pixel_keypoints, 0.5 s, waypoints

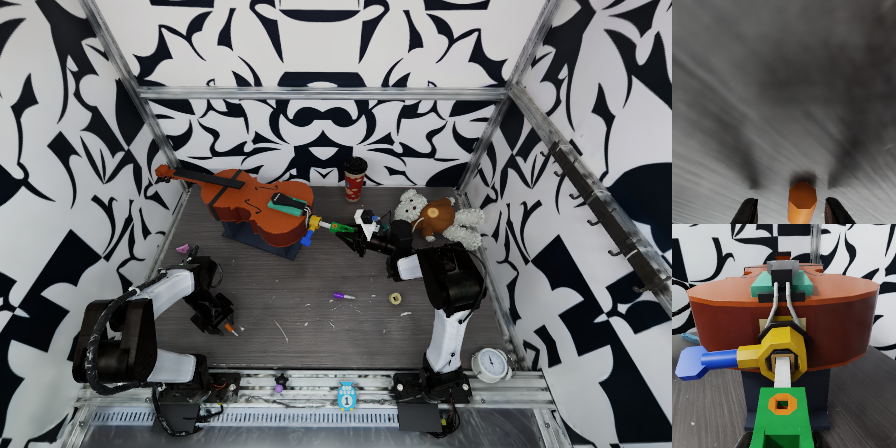R 16 21 904, -93 -29 21, 36 -72 59, 24. L -325 301 870, 20 73 66, 62 -61 49, 32. Camera 897, 1 -61 -79

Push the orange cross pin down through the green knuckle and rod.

R542528499504514506506507490 L373620510399642510385663511
